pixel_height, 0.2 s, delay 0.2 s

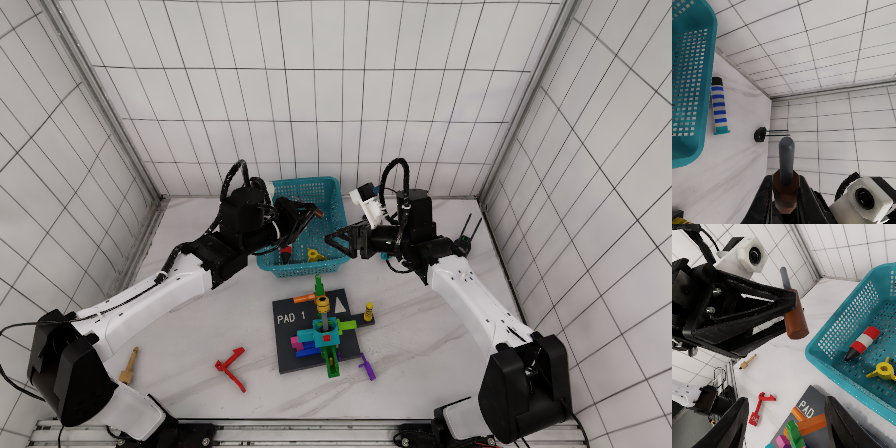R 3 591 466, -90 30 30, 42 56 71, 55. L -55 566 519, 66 29 70, 37 -93 3, 15. Camera 886, 0 76 65, 100 0 0

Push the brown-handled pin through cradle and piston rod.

R338223313531501498501 L311212315499500501485
